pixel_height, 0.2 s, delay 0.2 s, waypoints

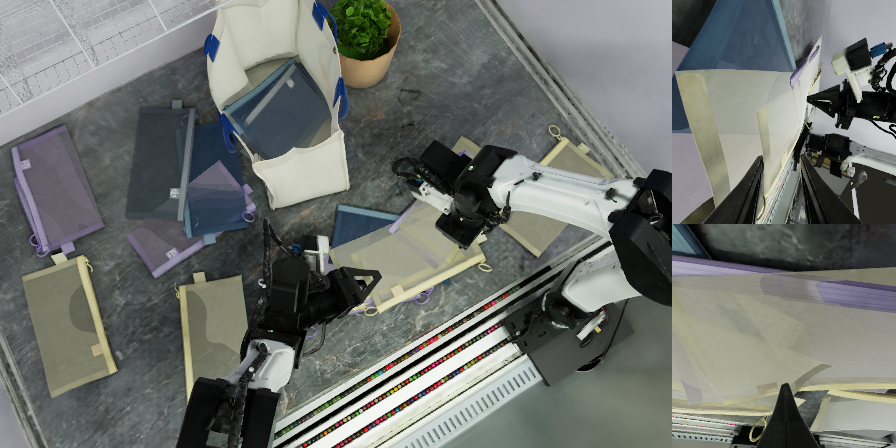R 223 982 252, 7 100 -5, 63 -1 78, 0. L 54 967 152, 79 47 40, 41 -88 23, 38. Camera 1010, 0 97 26, 100 0 0

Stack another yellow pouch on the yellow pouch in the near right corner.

R466235018495501495500 L375277053499500502501
